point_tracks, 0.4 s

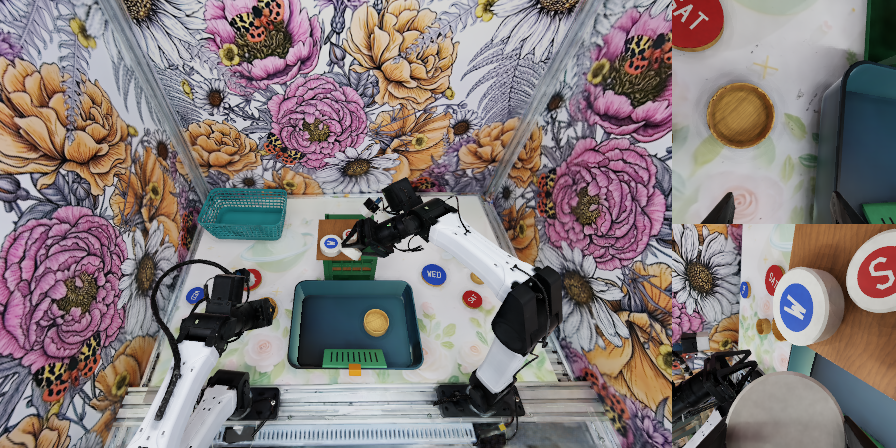R 46 62 777, -76 39 52, 65 37 67, 63. L -198 236 794, 23 16 96, 95 -25 -18, 57. Camera 886, -2 -64 -77
0: (392.9, 230.3, 0.714)
1: (343.5, 242.3, 0.749)
2: (362.9, 252.3, 0.805)
10: (237.6, 318.7, 0.679)
11: (275.2, 309.4, 0.787)
12: (249.1, 315.0, 0.801)

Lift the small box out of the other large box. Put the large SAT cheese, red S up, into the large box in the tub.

0: (403.0, 249.9, 0.727)
1: (352.2, 255.3, 0.727)
2: (361.2, 270.9, 0.777)
10: (254.5, 325.5, 0.660)
11: (302.3, 303.6, 0.745)
12: (268.1, 304.3, 0.791)
